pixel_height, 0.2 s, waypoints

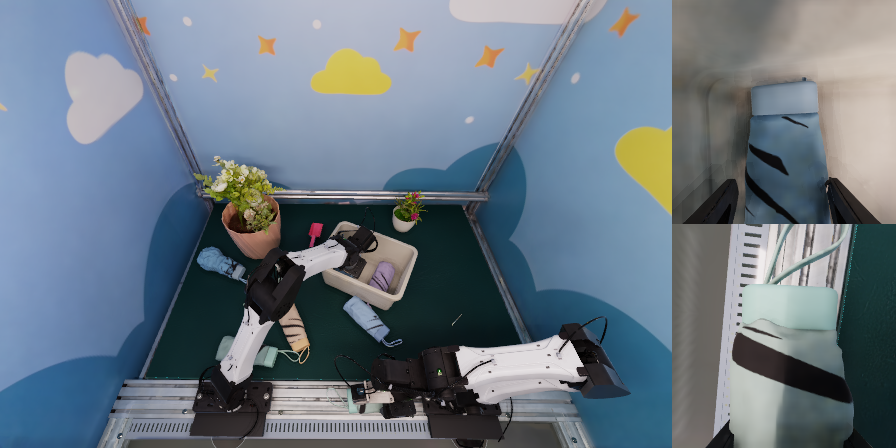R 123 805 131, -35 94 -5, -12 0 99, 49. L 53 839 549, 4 89 45, 87 19 -45, 65. Camera 882, 1 75 66, 100 -1 0

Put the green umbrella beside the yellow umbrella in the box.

R381397077500500500457 L350259087499499499518
